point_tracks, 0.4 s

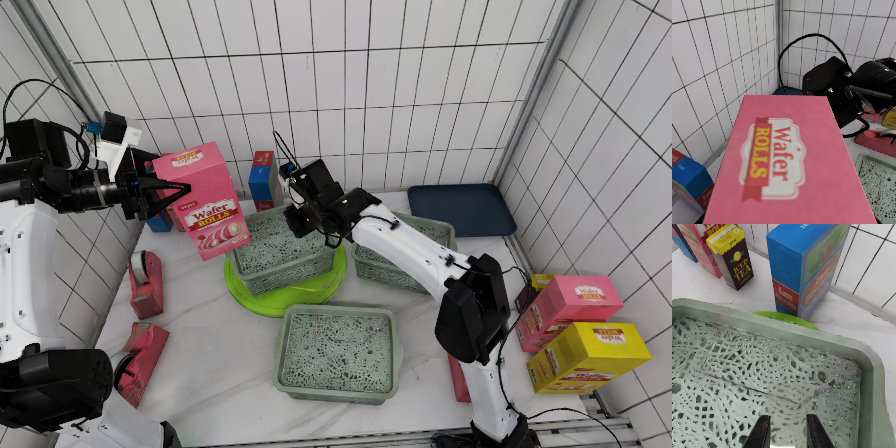R -88 -22 803, -45 -1 90, 79 -47 39, 22. L -263 -78 585, 87 -20 46, 47 65 -60, 62. Camera 818, -2 -66 -75
0: (318.6, 213.7, 0.696)
1: (289.9, 218.7, 0.795)
2: (305.3, 210.2, 0.811)
10: (93.8, 188.7, 0.530)
11: (183.8, 192.1, 0.560)
12: (173.9, 163.9, 0.609)

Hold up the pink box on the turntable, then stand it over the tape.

0: (300.3, 215.9, 0.728)
1: (272.1, 221.2, 0.822)
2: (284.1, 213.3, 0.838)
10: (95.0, 188.5, 0.534)
11: (183.6, 190.0, 0.568)
12: (175.0, 166.1, 0.611)
